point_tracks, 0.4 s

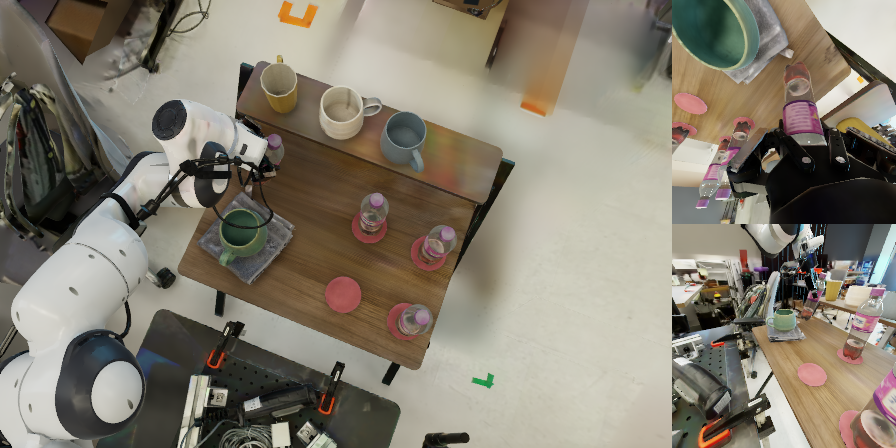R -143 -152 1157, 36 5 93, -29 -94 17, 60. Camera 1264, 0 -24 -97
0: (242.7, 145.1, 1.045)
1: (276.3, 172.2, 1.150)
2: (266.5, 139.3, 1.164)

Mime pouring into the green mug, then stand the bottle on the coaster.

0: (234.1, 155.7, 1.027)
1: (245.1, 179.4, 1.143)
2: (241.1, 162.5, 1.149)
